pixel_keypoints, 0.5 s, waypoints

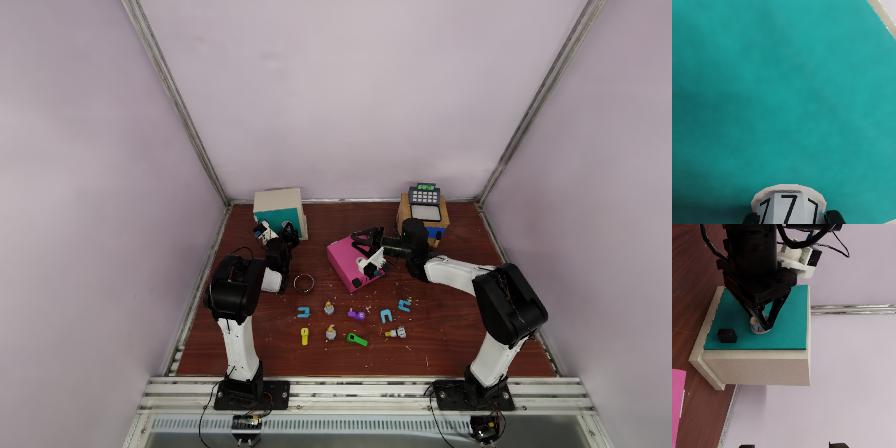R 60 54 838, -94 -14 32, -12 -73 -68, 31. L -182 16 981, -3 -68 73, 69 -54 -48, 30. Camera 873, -2 -64 -77

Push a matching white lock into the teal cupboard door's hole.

R557535500519535504518515496 L447543503459496492444515512
